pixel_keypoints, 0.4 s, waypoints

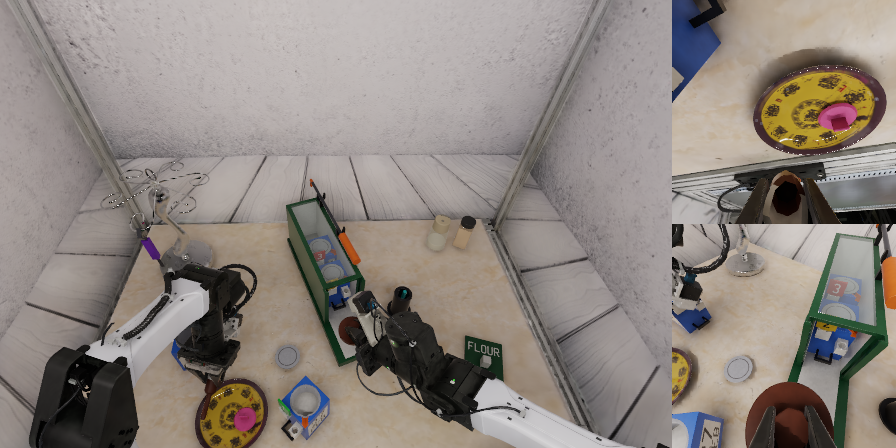R 38 210 723, -58 -16 80, 76 -45 46, 20. L -252 317 735, -9 88 46, 97 18 -15, 23. Camera 863, 2 -69 -72

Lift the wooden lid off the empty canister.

R616726512571685536580679520 L395676546396748526387742523
